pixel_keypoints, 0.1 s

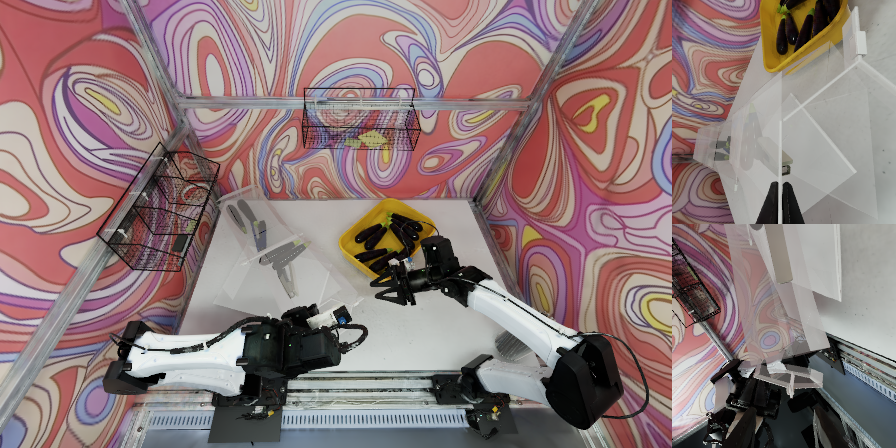R 111 176 737, -93 27 26, 36 85 39, 40. L -58 215 698, 20 -29 94, 44 88 18, 1. Camera 892, 0 -64 -77

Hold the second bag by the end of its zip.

R585580520539586511545611497 L461676509475629508474623509
